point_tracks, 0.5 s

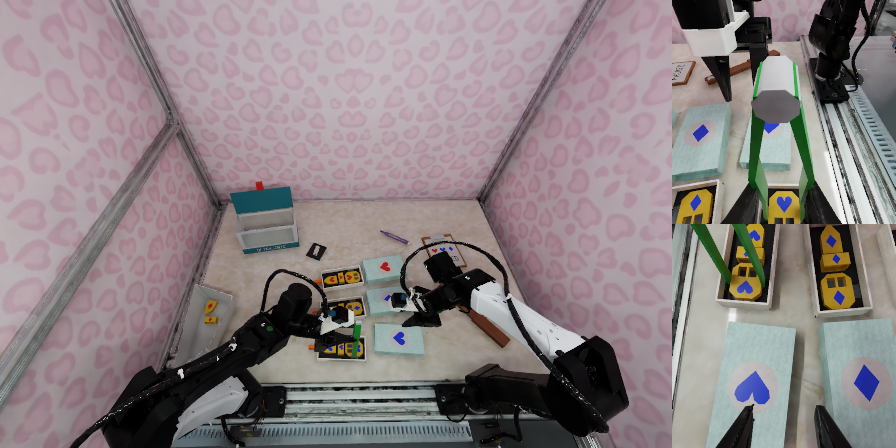R 197 265 799, -56 55 62, -5 -77 64, 40. L 41 282 726, 92 26 28, -2 77 -63, 32. Camera 893, 0 -64 -77
0: (438.0, 300.6, 0.725)
1: (407.2, 327.3, 0.780)
2: (402.8, 306.6, 0.818)
10: (307.6, 325.4, 0.693)
11: (351.7, 343.2, 0.710)
12: (351.5, 322.8, 0.743)

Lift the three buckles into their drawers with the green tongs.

0: (438.0, 300.6, 0.725)
1: (407.2, 327.2, 0.779)
2: (402.7, 306.7, 0.818)
10: (308.4, 325.1, 0.692)
11: (352.5, 340.9, 0.712)
12: (352.3, 324.5, 0.739)
